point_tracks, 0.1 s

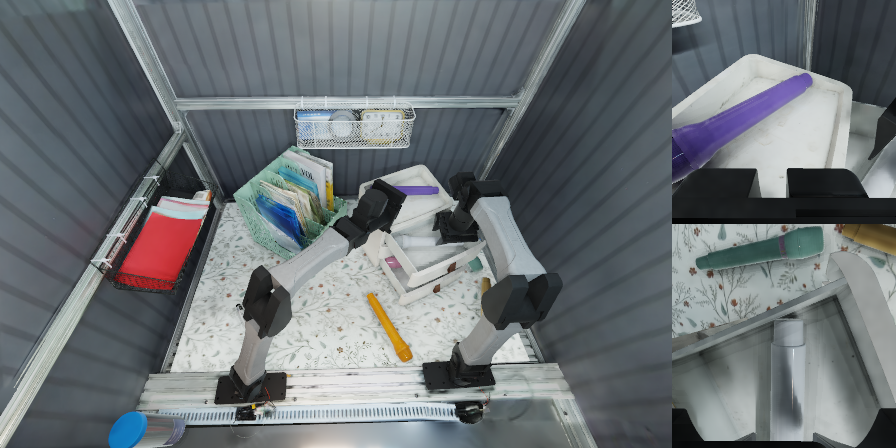R 319 39 829, 13 44 89, 3 89 -45, 49. L 179 -21 834, 66 -32 68, 72 55 -43, 0. Camera 899, -1 -62 -79
0: (445.8, 219.0, 0.722)
1: (434.3, 226.6, 0.844)
2: (438.7, 246.4, 0.814)
10: (370.7, 230.3, 0.752)
11: (394.5, 219.3, 0.829)
12: (389.4, 215.9, 0.838)

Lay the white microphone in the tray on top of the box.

0: (446.8, 219.2, 0.716)
1: (434.5, 226.7, 0.838)
2: (438.4, 246.7, 0.808)
10: (369.4, 234.8, 0.769)
11: (391.8, 225.5, 0.851)
12: (386.8, 222.2, 0.860)
